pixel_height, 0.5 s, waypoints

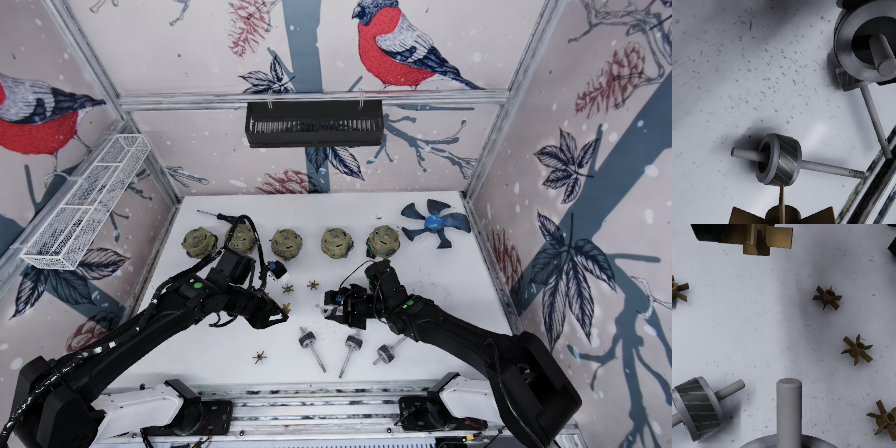R -22 748 339, -83 52 18, 6 -24 97, 44. L -146 727 315, 60 79 10, 63 -40 -66, 32. Camera 880, -1 77 64, 100 1 0

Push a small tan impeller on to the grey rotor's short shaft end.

R331309132500500500456 L296306185507503474490
